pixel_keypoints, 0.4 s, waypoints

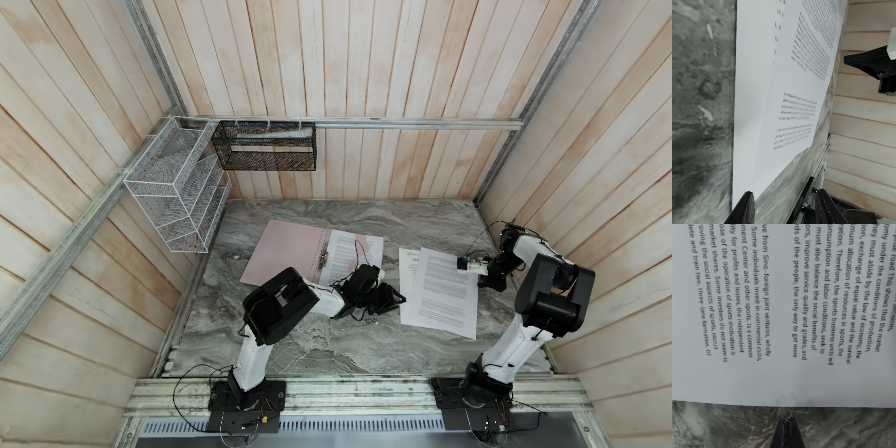R 489 205 923, -10 63 77, 34 -70 62, 0. L 199 248 870, 88 23 41, 46 -61 -64, 37. Camera 876, 1 -65 -76

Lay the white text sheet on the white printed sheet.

R662568516641598516641590515 L536612518573612515560625520
